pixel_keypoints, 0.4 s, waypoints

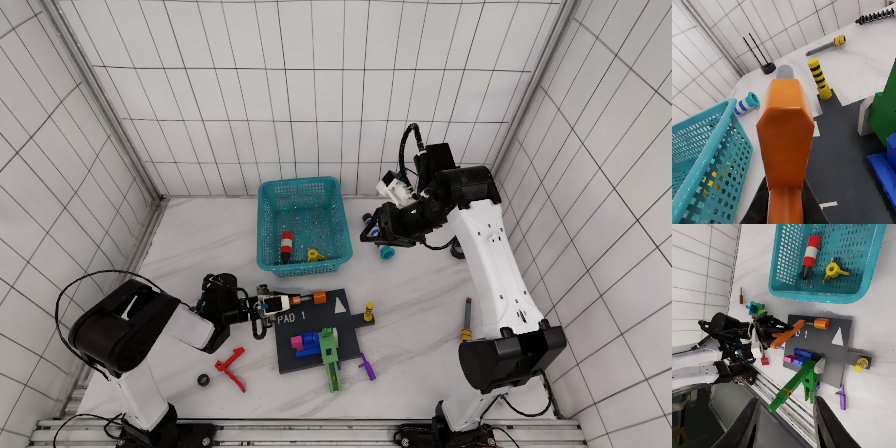R 75 28 700, -65 36 67, 75 19 63, 38. L -103 194 875, 92 -9 37, 17 96 -20, 16. Camera 886, 0 -65 -76

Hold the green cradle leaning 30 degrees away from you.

R591506451533549450549529468 L412627500460620503459608499
